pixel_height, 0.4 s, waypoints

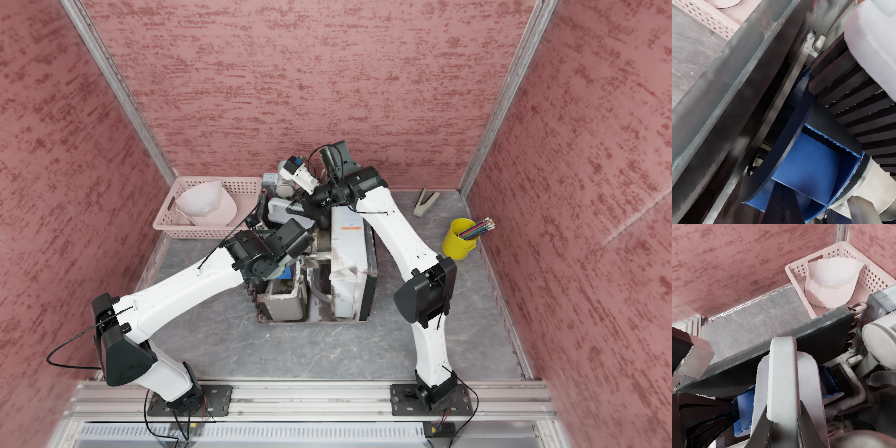R -116 574 505, -82 55 13, 30 24 92, 15. L -151 659 421, -10 77 63, 85 -27 46, 0. Camera 885, 0 79 62, 100 0 0

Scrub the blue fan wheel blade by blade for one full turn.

R285207308499499498485 L280253220501499500500
